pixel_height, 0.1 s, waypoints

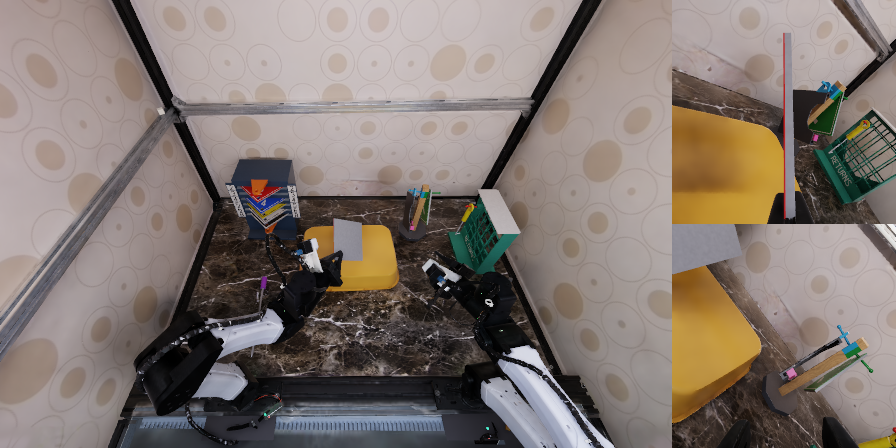R 265 656 409, -42 18 89, 59 -69 42, 39. L 1 671 440, 50 8 86, 70 -62 -35, 5. Camera 879, -1 77 64, 100 1 0

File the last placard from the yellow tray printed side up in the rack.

R455260228455542560501 L323254206534478576495
